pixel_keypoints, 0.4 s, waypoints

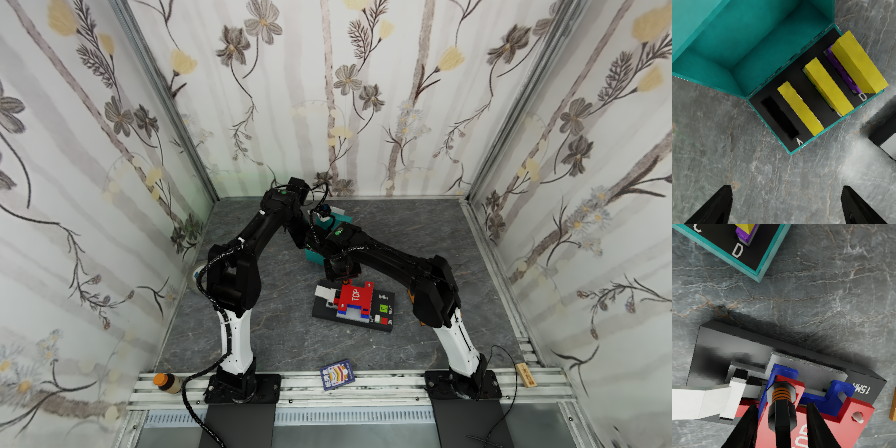R 27 164 874, 10 49 87, 98 -21 0, 34. L -107 42 937, 17 44 88, 49 74 -46, 78. Camera 908, 0 -63 -78

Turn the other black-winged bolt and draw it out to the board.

R506554488505576489511575490 L458495500476537497462501502
